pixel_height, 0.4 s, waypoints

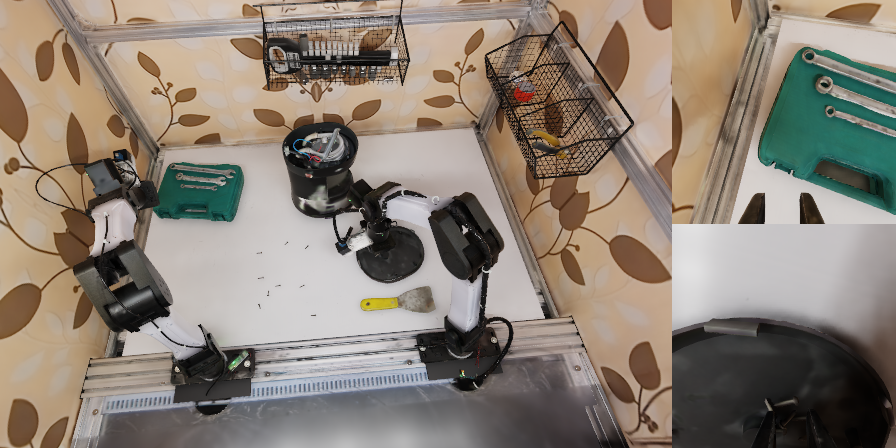R 93 929 478, 1 100 0, -34 1 94, 18. L -523 782 573, -19 71 67, 97 1 26, 19. Camera 956, -2 86 52, 100 2 0

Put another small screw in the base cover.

R375247032501500501501 L145193173500500500499
